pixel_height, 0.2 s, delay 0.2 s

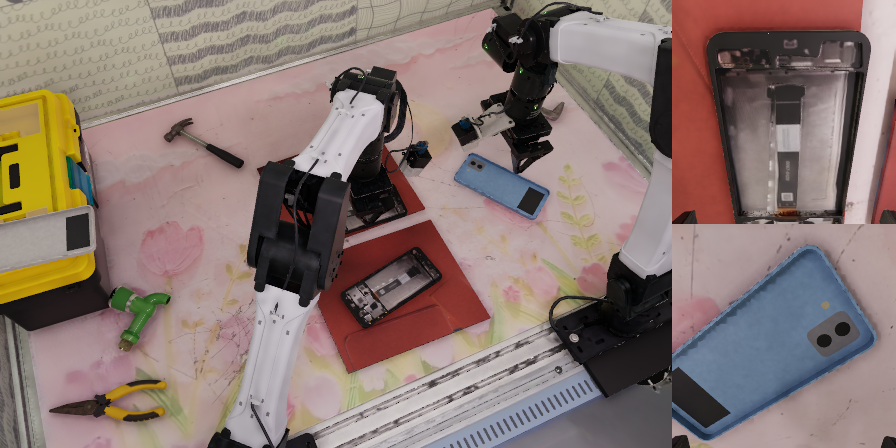R 307 762 620, 2 100 -4, -30 5 95, 90. L 44 782 527, 0 100 1, 33 1 -95, 89. Camera 837, 0 86 52, 100 0 0

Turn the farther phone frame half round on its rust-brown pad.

R510143089504497502501 L359201050497501501501
